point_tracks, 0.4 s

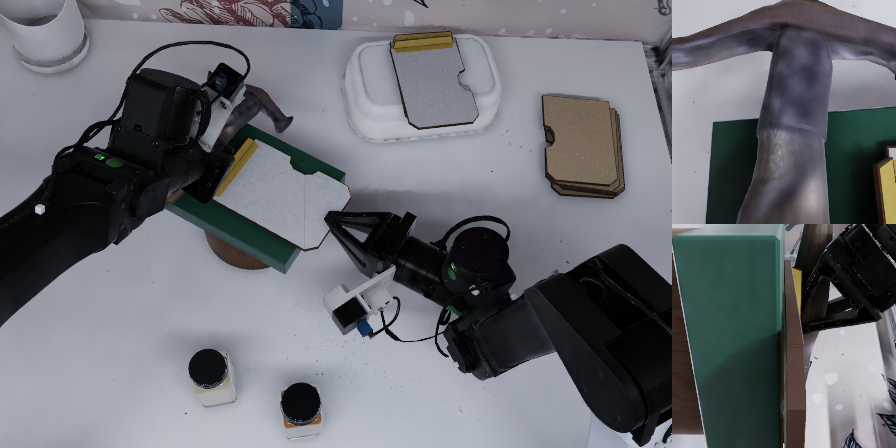R 0 -2 796, -86 -46 21, 3 -46 -89, 5. L -159 -99 821, 17 -28 95, 83 55 1, 31. Camera 833, 4 -45 -89
0: (423.8, 268.8, 0.770)
1: (335.8, 226.6, 0.806)
2: (336.4, 217.2, 0.785)
10: (170.1, 163.5, 0.707)
11: (226.3, 156.8, 0.821)
12: (192.5, 134.3, 0.821)

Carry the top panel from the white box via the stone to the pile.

0: (423.3, 269.9, 0.772)
1: (335.1, 228.7, 0.807)
2: (335.4, 221.0, 0.789)
10: (168.4, 163.4, 0.704)
11: (215.1, 148.9, 0.818)
12: (201.3, 139.9, 0.817)
